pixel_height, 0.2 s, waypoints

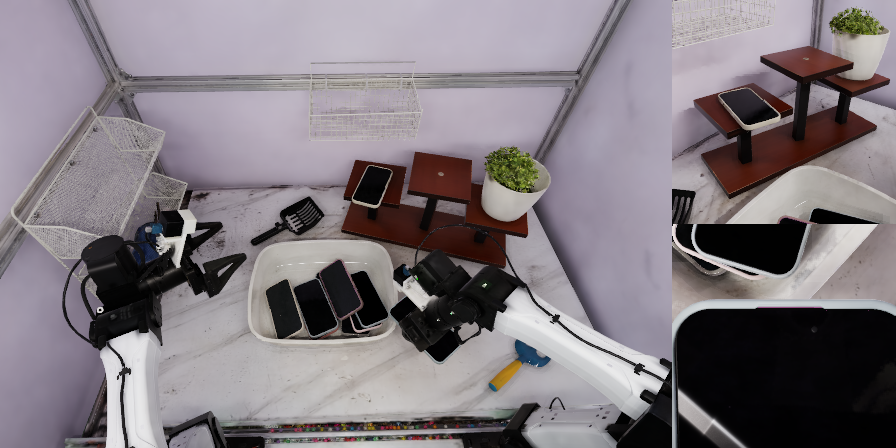R 174 730 333, -20 95 25, 78 0 63, 75. L -200 539 400, 78 7 62, 62 -3 -79, 88. Camera 878, 0 77 64, 100 0 0

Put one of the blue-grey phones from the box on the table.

R440346115500495507488 L227243339500501500501
